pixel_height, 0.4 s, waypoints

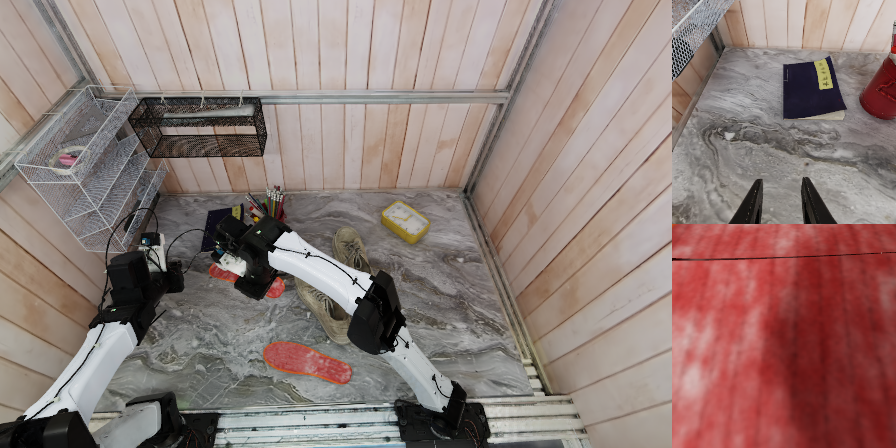R -188 716 398, -23 97 10, 41 0 91, 16. L -412 711 461, -9 53 85, 99 0 10, 30. Camera 869, 0 76 64, 100 0 0

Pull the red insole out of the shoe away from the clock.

R264295127497501493484 L172265159500500500501
